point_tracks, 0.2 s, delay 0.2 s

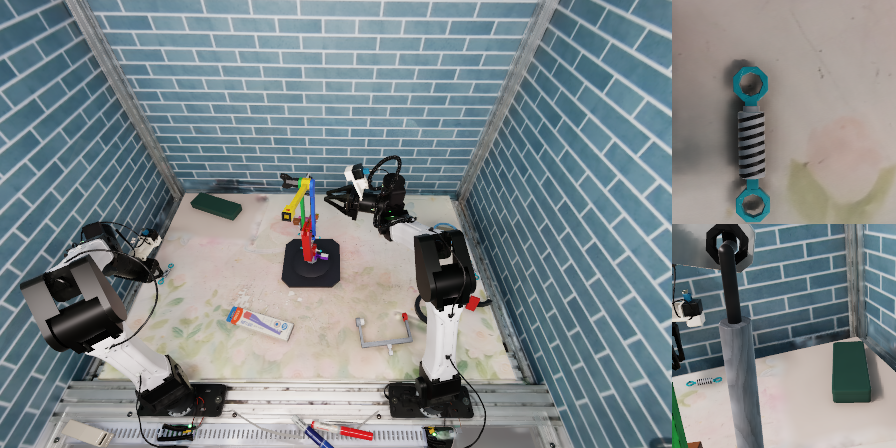R -18 -79 860, -98 -17 11, 19 -66 72, 23. L -546 148 901, 7 32 95, 98 13 -12, 32. Camera 861, 1 -65 -76
0: (371.0, 203.3, 0.847)
1: (328.1, 201.0, 0.845)
2: (331.2, 192.2, 0.876)
10: (125.5, 265.6, 0.788)
11: (162.6, 274.3, 0.898)
12: (147.0, 271.8, 0.904)

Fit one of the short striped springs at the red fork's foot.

0: (370.5, 204.7, 0.836)
1: (327.0, 202.4, 0.839)
2: (330.8, 193.6, 0.871)
10: (127.0, 266.1, 0.803)
11: (164.2, 271.4, 0.917)
12: (148.8, 268.6, 0.923)
